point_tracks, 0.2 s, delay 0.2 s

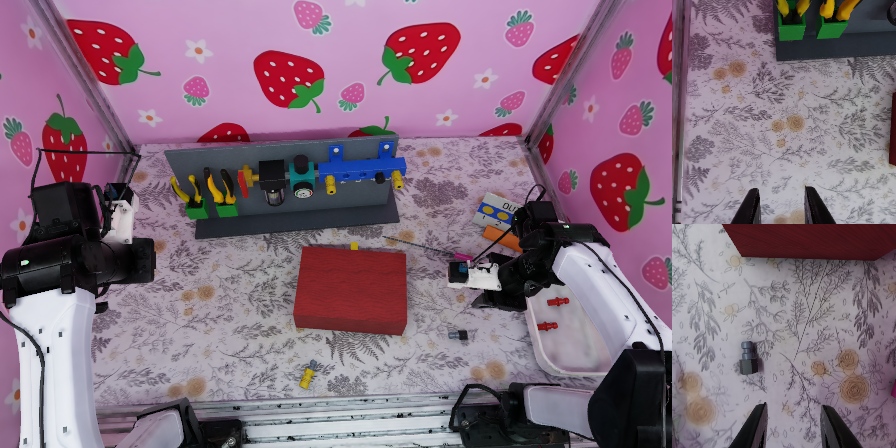R 280 142 815, -35 45 82, 6 -86 50, 36. L -324 60 687, -3 6 100, 100 -3 3, 27. Camera 874, 1 -55 -84
0: (521.3, 274.2, 0.717)
1: (479.2, 309.3, 0.801)
2: (476.1, 282.3, 0.829)
10: (103.5, 262.1, 0.567)
11: (155.7, 259.4, 0.688)
12: (127.4, 260.3, 0.686)

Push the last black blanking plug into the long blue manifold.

0: (527.9, 304.3, 0.740)
1: (487.3, 340.0, 0.817)
2: (480.8, 312.7, 0.848)
10: (103.5, 262.2, 0.567)
11: (156.0, 259.5, 0.688)
12: (127.4, 260.3, 0.686)
